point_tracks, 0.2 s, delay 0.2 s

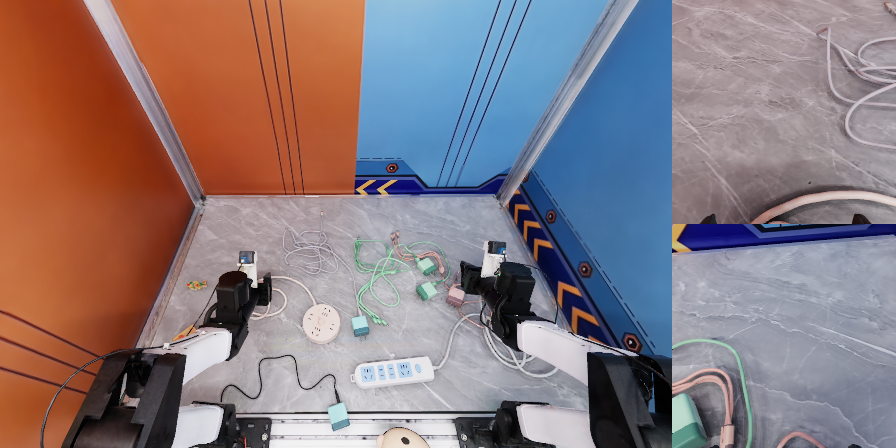R 381 116 801, 4 -40 92, 100 7 -1, 55. L -220 146 813, 2 -35 94, 100 4 0, 61. Camera 793, 0 -65 -76
0: (494.1, 292.9, 0.691)
1: (460.5, 265.1, 0.801)
2: (487.9, 267.0, 0.800)
10: (243.8, 302.2, 0.700)
11: (271.7, 276.9, 0.813)
12: (242.7, 275.6, 0.813)

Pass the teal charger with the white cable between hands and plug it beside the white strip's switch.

0: (508.0, 269.9, 0.619)
1: (453.5, 260.5, 0.719)
2: (476.8, 254.0, 0.743)
10: (272.7, 305.5, 0.633)
11: (295.8, 284.0, 0.753)
12: (264.7, 285.5, 0.750)
